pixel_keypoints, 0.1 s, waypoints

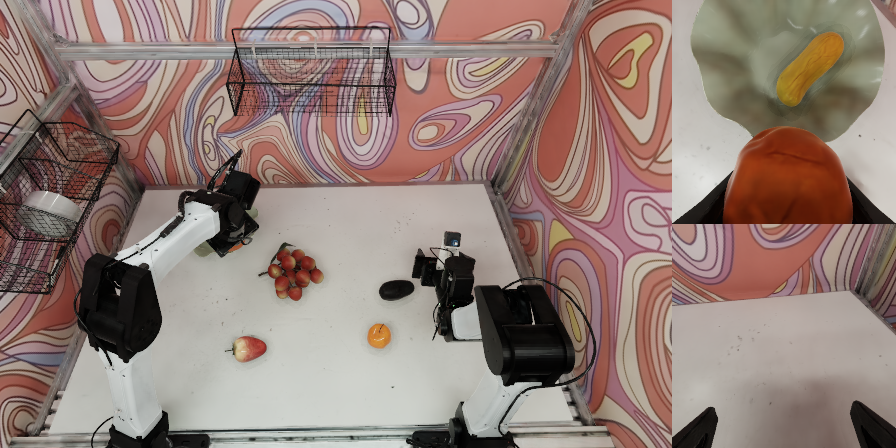R 258 77 954, 5 -52 85, 100 6 -2, 94. L -259 33 943, -24 23 94, 70 -63 33, 67. Camera 883, -1 -63 -78

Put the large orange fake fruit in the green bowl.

R611592500 L391496511395497501383518516
